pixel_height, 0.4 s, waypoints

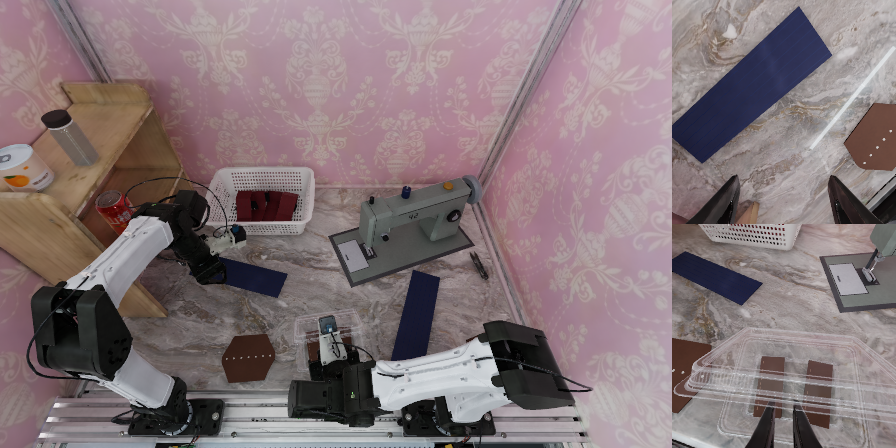R -20 735 249, -22 59 77, 97 2 26, 14. L -306 712 432, 17 98 10, 57 -1 -82, 65. Camera 867, 0 77 63, 100 0 0

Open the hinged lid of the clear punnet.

R326326158497497495499 L217270155500500500501
